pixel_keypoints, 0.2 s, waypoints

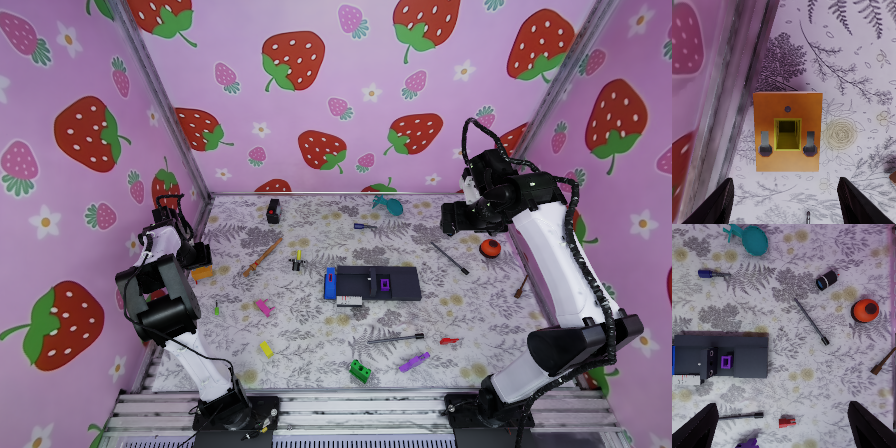R 307 1 745, -1 23 97, 100 0 1, 92. L -428 127 936, -9 42 90, 95 -24 21, 73. Camera 883, 0 -64 -77

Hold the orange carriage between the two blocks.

R649481500 L350545513382559511347572510
